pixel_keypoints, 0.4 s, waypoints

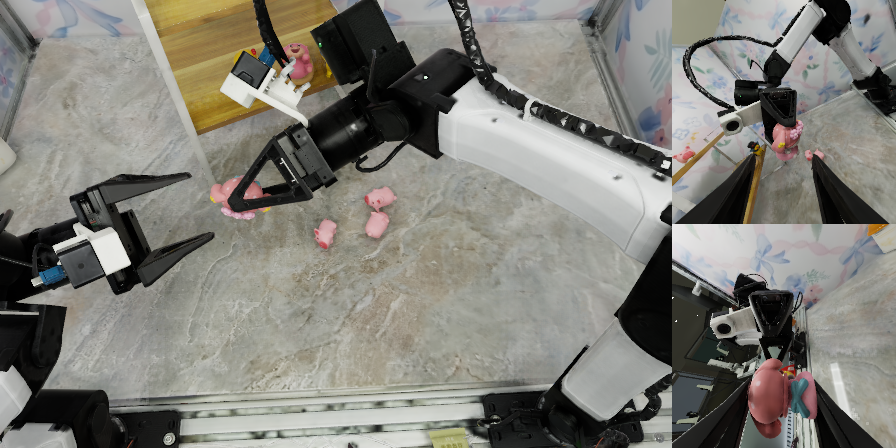R -94 -31 496, -85 53 4, -9 -22 97, 57. L -147 -13 480, 94 -33 7, 31 92 25, 63. Camera 701, 0 -45 -89

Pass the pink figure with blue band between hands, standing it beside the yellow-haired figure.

R505361496405464496410447488 L239540493373543492340422486
